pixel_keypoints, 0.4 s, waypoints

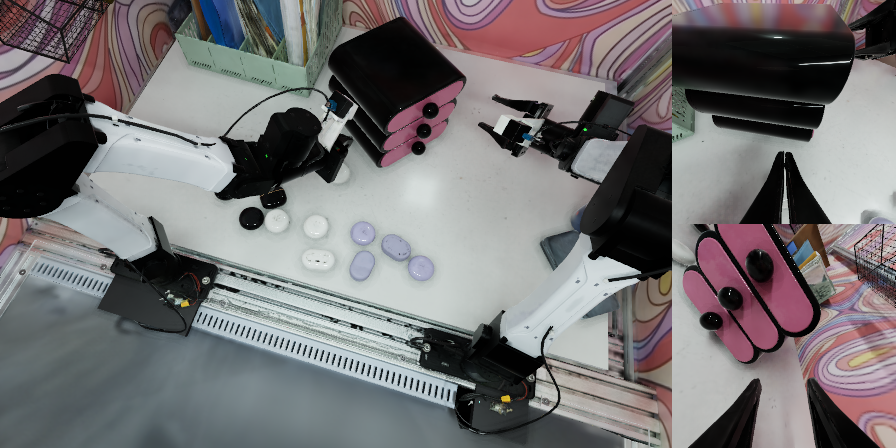R 309 -219 718, -73 -53 43, 30 -82 -49, 45. L 20 -158 702, 64 -38 67, 69 67 -28, 0. Camera 696, 0 -39 -92

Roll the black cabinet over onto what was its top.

R695407486634377502650331472 L463391498516380487510369488
